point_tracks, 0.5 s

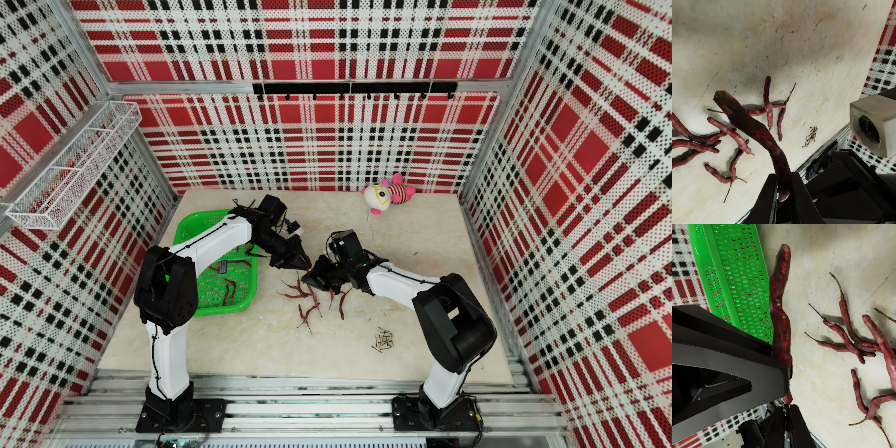R -83 155 863, -81 24 53, 54 66 52, 2. L -86 119 888, 68 56 47, 73 -45 -52, 8. Camera 878, 0 -64 -77
0: (341.4, 272.4, 0.799)
1: (303.8, 277.1, 0.857)
2: (308.5, 281.6, 0.868)
10: (273.6, 243.2, 0.831)
11: (309.4, 263.3, 0.880)
12: (302.7, 267.1, 0.895)

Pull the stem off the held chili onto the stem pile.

0: (357.4, 277.9, 0.770)
1: (317.9, 284.2, 0.828)
2: (322.4, 288.1, 0.839)
10: (266.5, 241.4, 0.820)
11: (301.9, 262.5, 0.874)
12: (295.8, 265.6, 0.886)
